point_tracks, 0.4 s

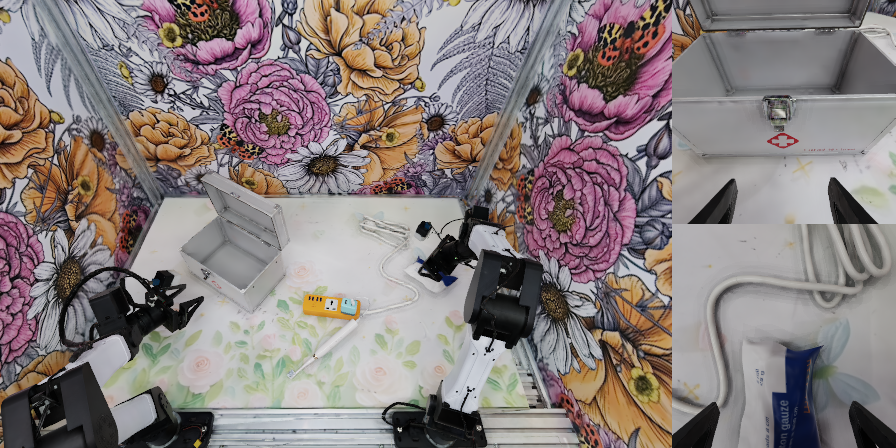R 276 111 958, -38 32 87, 65 -57 50, 94. L -378 184 850, 50 -32 81, 83 43 -34, 64. Camera 868, 1 -65 -76
0: (459.2, 251.7, 0.854)
1: (420.0, 274.5, 0.930)
2: (439.8, 250.2, 0.987)
10: (145.8, 320.3, 0.753)
11: (201.7, 303.1, 0.835)
12: (179.6, 286.6, 0.864)

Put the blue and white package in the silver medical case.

0: (457.4, 256.0, 0.866)
1: (418.7, 277.6, 0.943)
2: (439.3, 254.0, 0.998)
10: (145.8, 320.3, 0.753)
11: (201.6, 303.0, 0.835)
12: (179.7, 286.6, 0.864)
